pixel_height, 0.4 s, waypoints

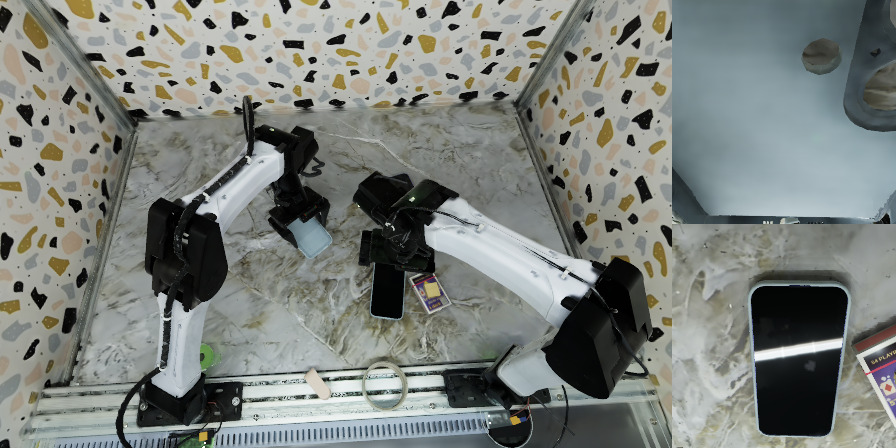R 107 664 246, -1 100 3, 99 2 -13, 92. L -70 699 333, 24 93 -29, 76 1 65, 74. Camera 775, -1 89 45, 100 1 0

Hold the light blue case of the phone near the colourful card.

R394267107495499497501 L308232076500500500460
